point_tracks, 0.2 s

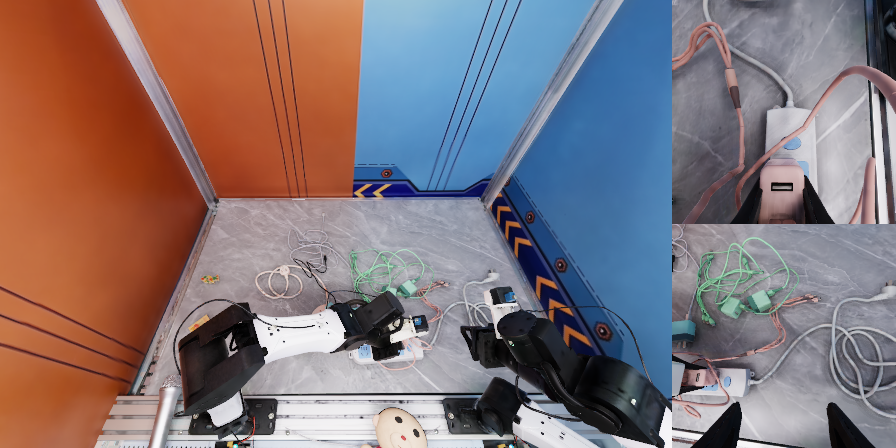R 318 235 581, -10 -1 100, 99 -5 9, 62. L 164 307 686, 63 46 62, 9 75 -65, 25. Camera 793, 0 -65 -76
0: (522.8, 358.1, 0.462)
1: (461.8, 331.7, 0.577)
2: (496.5, 328.6, 0.585)
10: (373.6, 332.2, 0.612)
11: (400.7, 350.7, 0.672)
12: (396.5, 332.7, 0.701)

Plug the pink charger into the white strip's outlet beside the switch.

0: (522.7, 358.2, 0.462)
1: (461.6, 331.7, 0.577)
2: (496.6, 328.6, 0.585)
10: (370.0, 336.5, 0.625)
11: (392.0, 351.5, 0.696)
12: (390.2, 343.6, 0.709)
